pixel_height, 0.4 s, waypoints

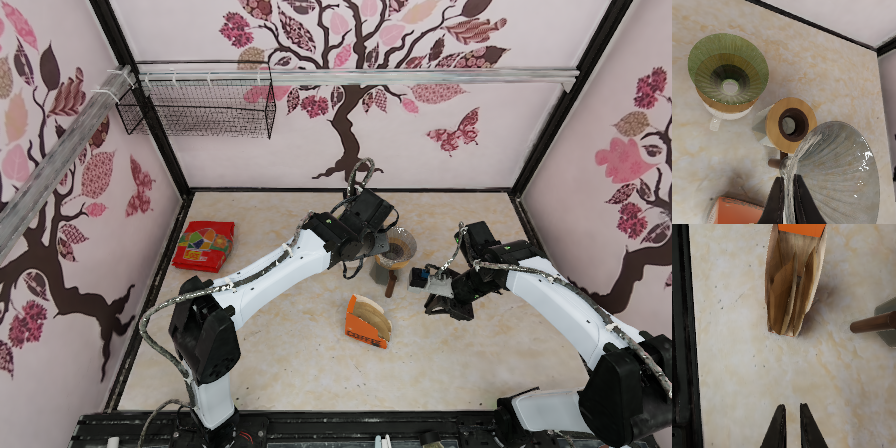R 212 729 374, -51 86 3, 11 4 99, 12. L 80 650 502, 31 75 58, 92 -40 2, 6. Camera 885, 0 76 65, 100 0 0

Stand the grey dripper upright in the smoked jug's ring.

R431309152497500500500 L376229241507480495495
